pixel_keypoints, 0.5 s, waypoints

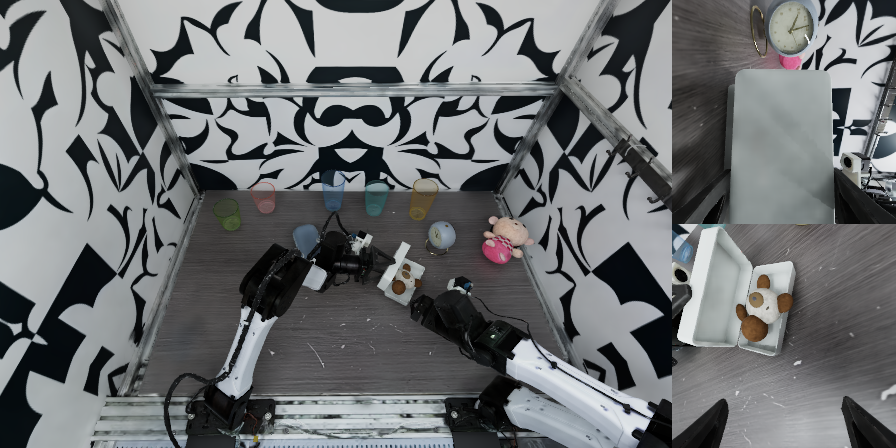R 243 230 840, -19 -2 98, 86 48 18, 89. L 151 129 955, 99 10 14, 17 -56 -81, 77. Camera 890, 1 -62 -78

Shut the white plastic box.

R628670480582631484619660483 L511561500554555504546574496
